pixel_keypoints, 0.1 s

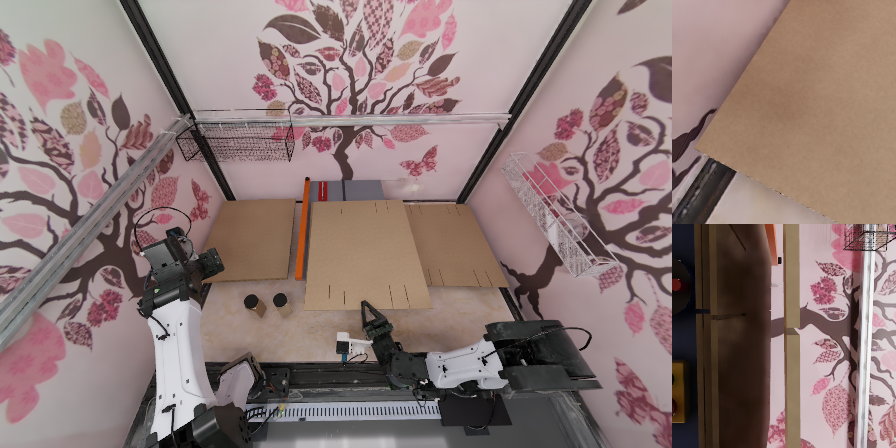R 82 230 613, -35 -71 61, -4 -64 -77, 4. L -391 112 632, -35 -8 93, 88 -37 30, 75. Camera 800, -1 -64 -77

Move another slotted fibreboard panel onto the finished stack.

R552677510529615503528612513 L354576500385546502346569498
